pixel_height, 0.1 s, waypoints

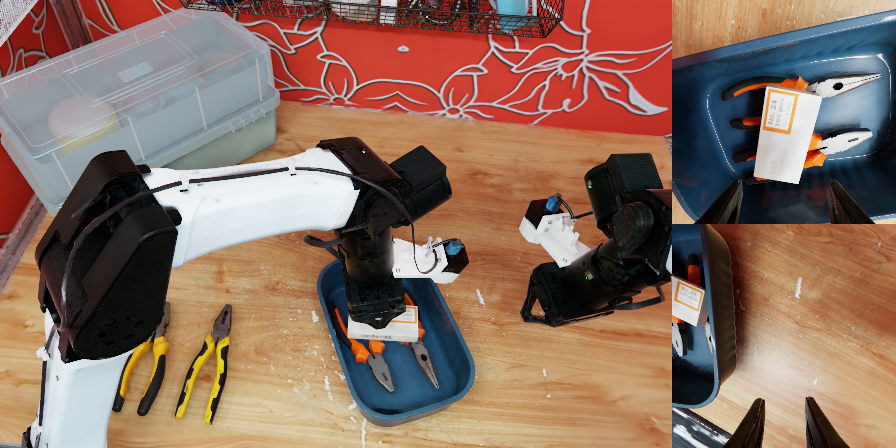R 263 603 347, -25 95 18, 93 19 30, 28. L 59 630 376, 14 99 3, 11 1 -99, 61. Camera 724, 1 78 63, 100 -1 0

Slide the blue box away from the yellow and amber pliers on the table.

R526300123501503498499 L338284134502484495499
